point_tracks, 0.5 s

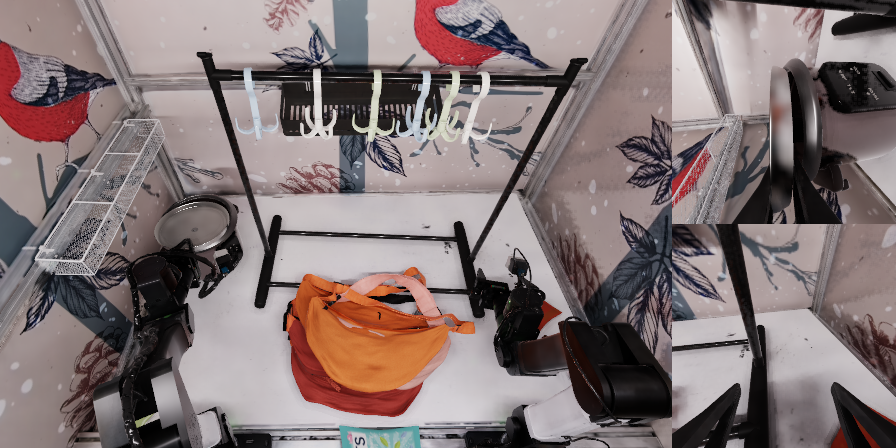R 409 131 914, 20 -56 81, 98 15 -14, 90. L -346 52 852, -9 -61 79, 4 79 61, 14. Camera 882, -1 -65 -76
0: (508.2, 312.5, 0.818)
1: (476.9, 272.7, 0.922)
2: (522.7, 280.2, 0.907)
10: (174.9, 284.3, 0.758)
11: (190.0, 251.7, 0.863)
12: (185.7, 240.7, 0.842)

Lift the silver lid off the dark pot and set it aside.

0: (508.2, 312.5, 0.818)
1: (476.9, 272.7, 0.922)
2: (522.7, 280.1, 0.907)
10: (167.8, 274.6, 0.718)
11: (181.7, 239.2, 0.818)
12: (178.9, 232.3, 0.806)
